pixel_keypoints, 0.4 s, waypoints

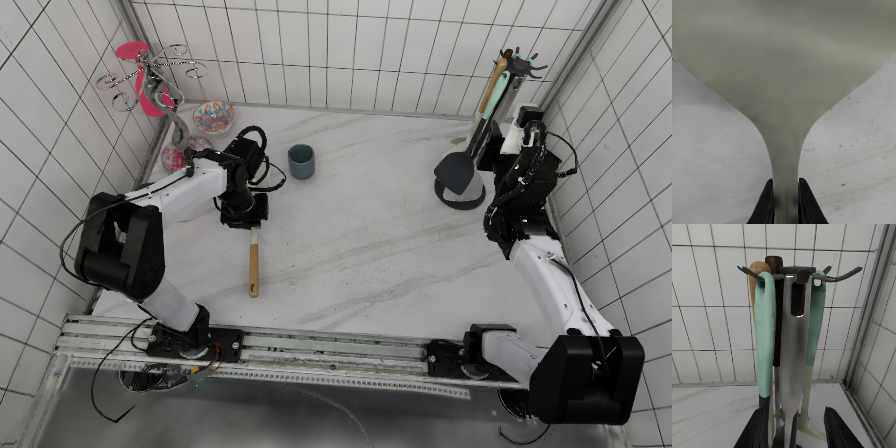R 334 -190 761, 14 -85 51, 99 11 -8, 37. L -194 2 918, 8 44 89, 99 -10 -4, 14. Camera 867, 3 -51 -86

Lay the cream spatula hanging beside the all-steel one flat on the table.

R673428501653355501682359501 L404469514417510508409511506
